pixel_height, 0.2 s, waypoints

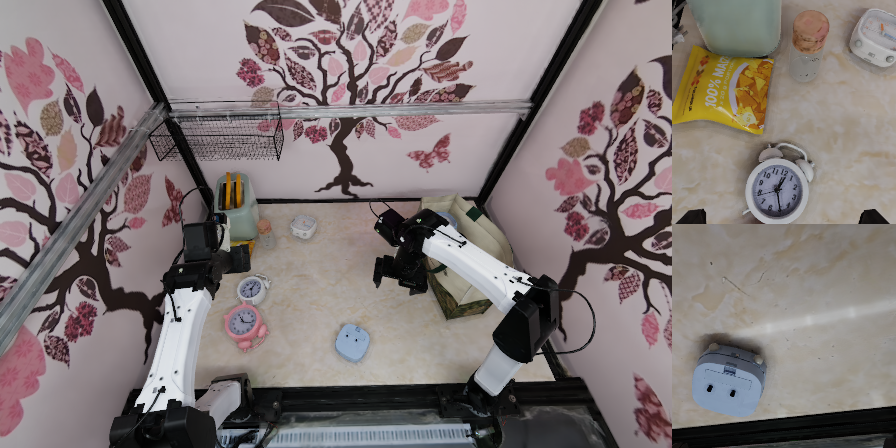R 154 701 359, -10 99 -8, 97 8 -22, 88. L -282 641 427, -6 72 69, 100 0 9, 70. Camera 891, 0 77 64, 100 1 0

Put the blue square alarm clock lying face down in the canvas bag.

R382297156488514500501 L233255250500500500501
